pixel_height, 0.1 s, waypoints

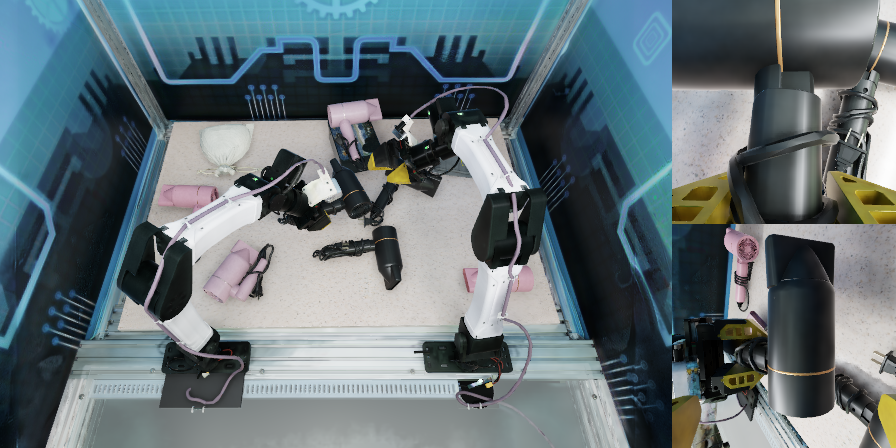R 108 730 560, -82 57 -1, 55 80 23, 92. L -37 805 496, 55 80 26, 40 2 -92, 43. Camera 943, 0 87 50, 100 0 0

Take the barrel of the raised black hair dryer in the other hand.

R382173213500499501501 L325208160506504493457
